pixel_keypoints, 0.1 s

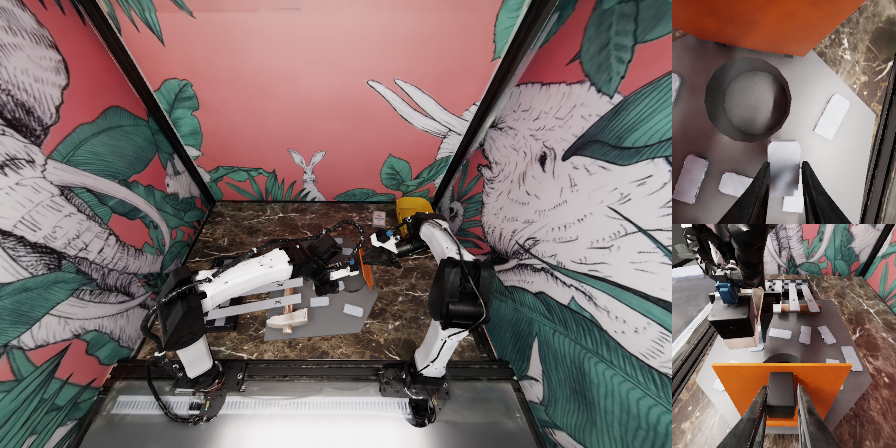R 111 113 698, -89 34 30, -8 -77 63, 24. L -6 207 706, 39 55 73, 23 71 -66, 29. Camera 796, 1 -64 -77

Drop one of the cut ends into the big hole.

R568535500534558506532546494 L485554535508576534507568507
